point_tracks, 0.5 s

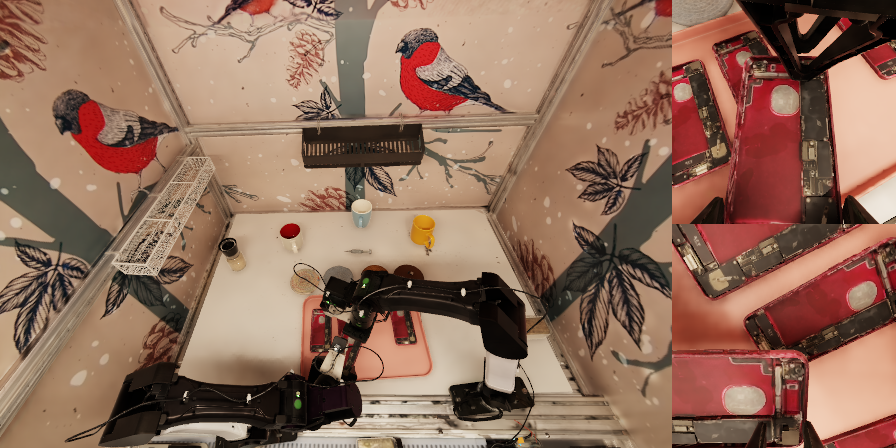R 63 301 765, -3 65 76, 43 -68 60, 20. L 10 374 716, 33 -2 95, 91 26 -31, 66. Camera 863, -4 -67 -74
0: (362.9, 313.8, 0.674)
1: (355.8, 337.3, 0.753)
2: (361.1, 324.2, 0.777)
10: (322.9, 393.5, 0.602)
11: (355.0, 372.7, 0.703)
12: (325.1, 358.8, 0.729)

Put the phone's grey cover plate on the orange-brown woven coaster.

0: (363.4, 314.1, 0.674)
1: (356.3, 337.7, 0.753)
2: (361.8, 324.4, 0.778)
10: (322.7, 393.8, 0.603)
11: (346.9, 369.7, 0.710)
12: (331.1, 362.4, 0.724)
